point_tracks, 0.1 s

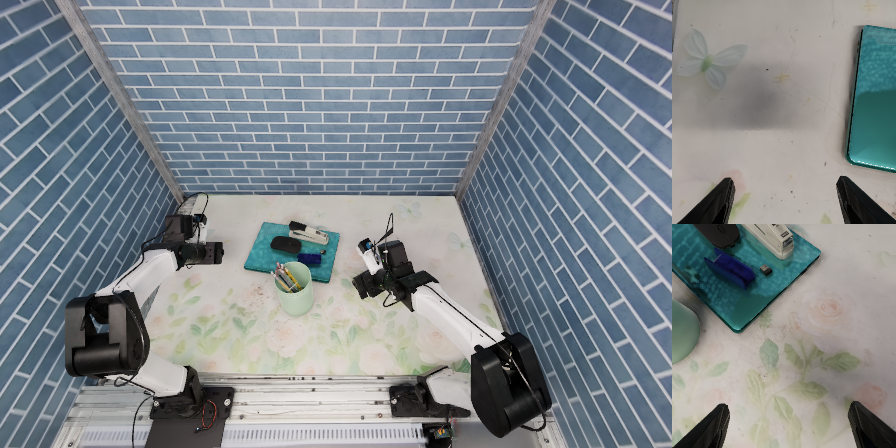R 93 154 867, -37 7 93, 84 -41 36, 86. L -404 92 926, -1 9 100, 100 -1 1, 74. Camera 886, 1 -64 -77
0: (388.8, 279.9, 0.756)
1: (352.7, 284.3, 0.848)
2: (381.1, 267.3, 0.886)
10: (191.0, 253.4, 0.806)
11: (224.1, 252.8, 0.927)
12: (194.6, 253.0, 0.925)

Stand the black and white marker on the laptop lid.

0: (396.6, 288.8, 0.728)
1: (359.7, 285.4, 0.828)
2: (392.9, 272.0, 0.857)
10: (191.0, 253.5, 0.806)
11: (224.1, 252.7, 0.926)
12: (194.6, 253.0, 0.925)
